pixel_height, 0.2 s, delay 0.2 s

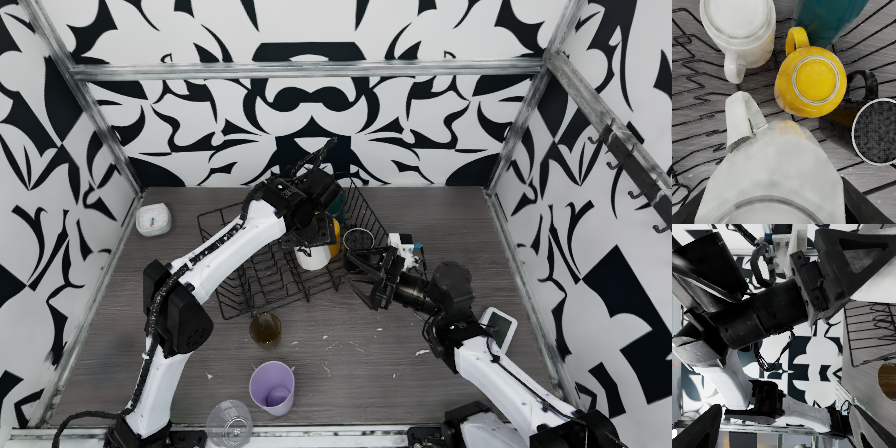R 33 606 382, -91 -3 41, -2 100 4, 95. L -62 702 520, 4 92 39, 99 -10 12, 78. Camera 889, 0 78 63, 100 0 0

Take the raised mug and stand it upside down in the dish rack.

R352271270493501498501 L311242181502498510459
